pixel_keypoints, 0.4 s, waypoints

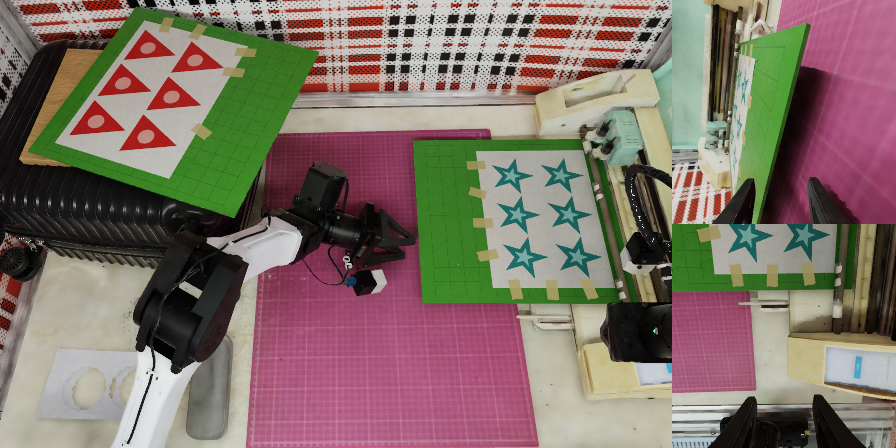R 369 140 694, 4 22 97, 100 -1 -4, 43. L 117 39 947, 94 25 24, -34 61 71, 36. Camera 902, -4 -46 -89

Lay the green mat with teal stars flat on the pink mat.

R840659500764664500810664500 L531510497589546498603524498
